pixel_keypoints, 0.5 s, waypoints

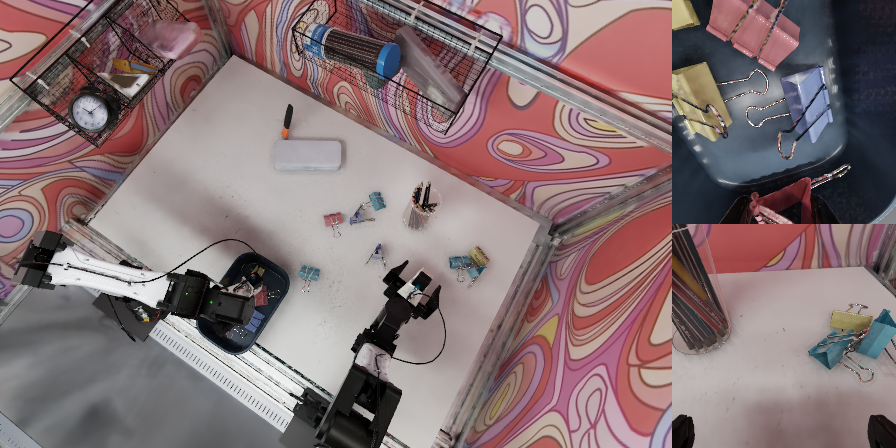R 215 137 969, 60 -59 54, 77 61 -20, 94. L -256 224 925, 7 41 91, 67 65 -34, 30. Camera 1037, 0 -30 -95

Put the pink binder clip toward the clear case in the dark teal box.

R560630500 L381626536400646537396637525
